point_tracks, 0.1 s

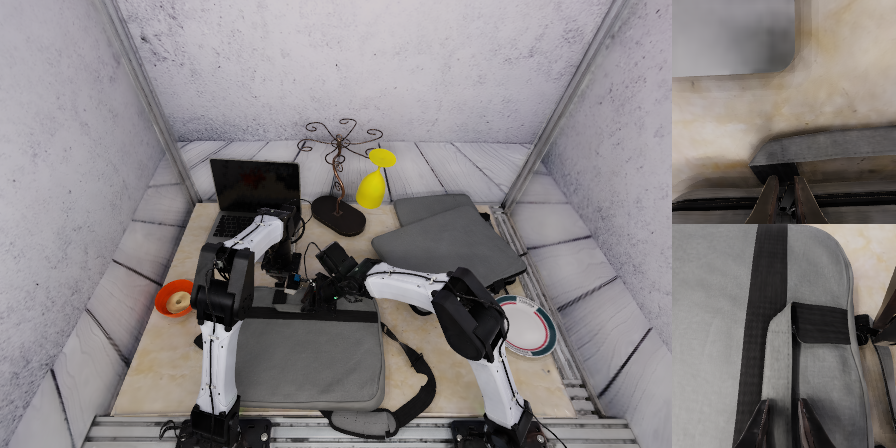R -82 219 887, -68 49 55, 0 -75 66, 19. L -153 161 973, -3 69 73, 99 10 -6, 10. Camera 876, 1 -66 -75
0: (335.7, 288.3, 0.821)
1: (305.2, 311.8, 0.874)
2: (306.1, 298.7, 0.900)
10: (280.7, 253.1, 0.886)
11: (289.4, 278.8, 0.972)
12: (279.6, 277.7, 0.974)

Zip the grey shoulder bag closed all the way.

0: (333.4, 284.2, 0.827)
1: (303.6, 308.4, 0.879)
2: (303.7, 297.9, 0.900)
10: (276.3, 252.0, 0.882)
11: (284.5, 276.7, 0.971)
12: (277.7, 276.5, 0.972)
